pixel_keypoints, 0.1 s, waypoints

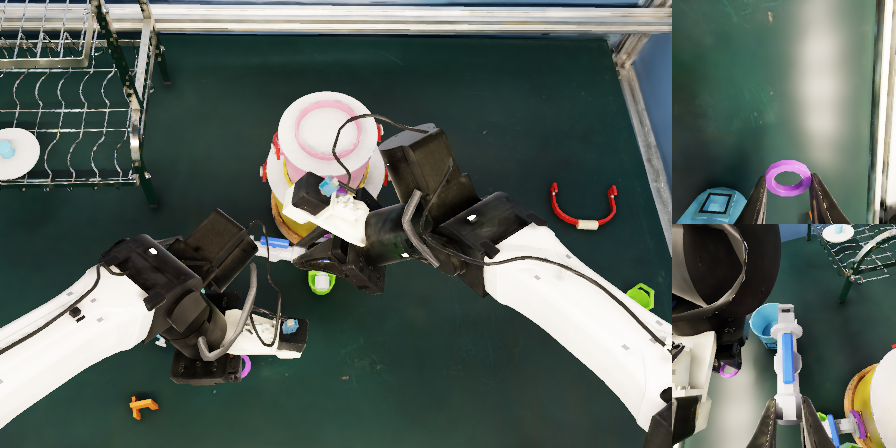R -34 35 731, -84 20 50, 12 -84 54, 18. L -126 169 779, 23 53 82, -5 84 -53, 31. Camera 866, 5 -43 -90

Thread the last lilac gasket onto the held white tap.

R581561543481593522484567513 L333623486393711475399667469
